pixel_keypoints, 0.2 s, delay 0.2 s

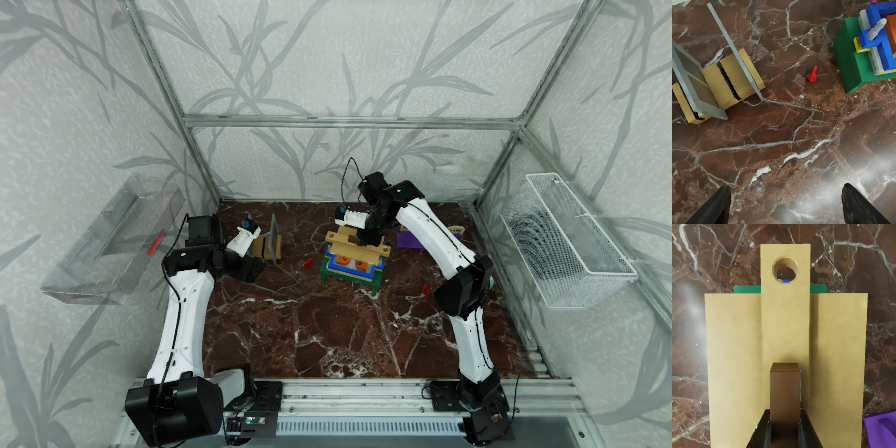R 77 50 840, -34 50 80, 30 -75 59, 16. L -236 106 760, 25 13 96, 90 35 -28, 72. Camera 886, 1 -64 -77

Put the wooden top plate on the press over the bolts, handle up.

R540497511522531514523524503 L388557500428566501404549498
